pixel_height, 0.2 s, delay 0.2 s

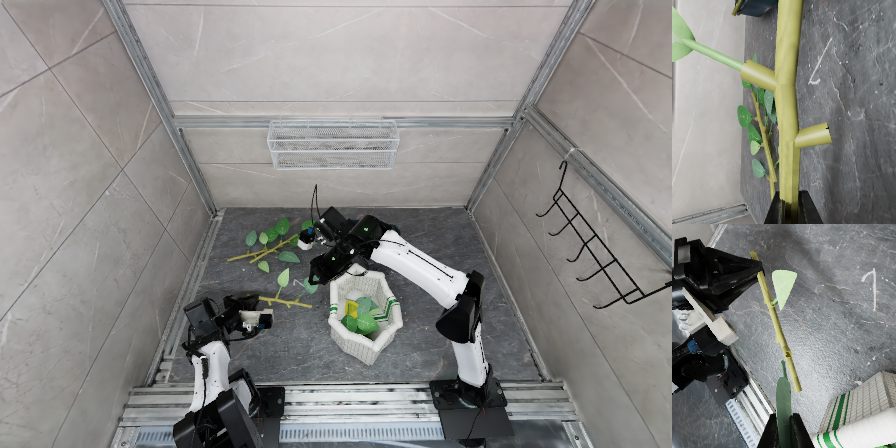R -55 663 371, -56 82 -9, 57 47 67, 8. L -245 791 377, 41 45 80, 4 86 -51, 9. Camera 902, 1 76 65, 100 -1 0

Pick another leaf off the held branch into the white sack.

R315278245501501500492 L255299111500500500491
